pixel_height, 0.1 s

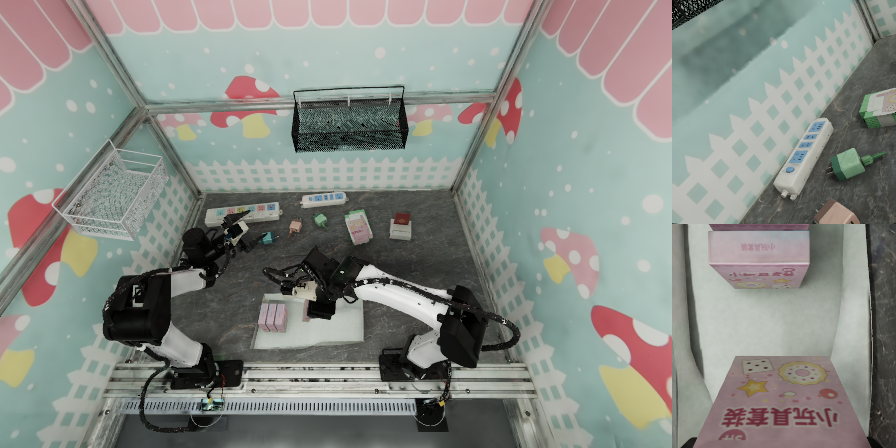R -83 778 299, -42 91 4, 4 -2 100, 65. L -282 719 545, 74 1 67, 57 53 -63, 82. Camera 922, -2 80 60, 100 2 0

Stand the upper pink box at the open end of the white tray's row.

R315306140497499499496 L255224202500500500501
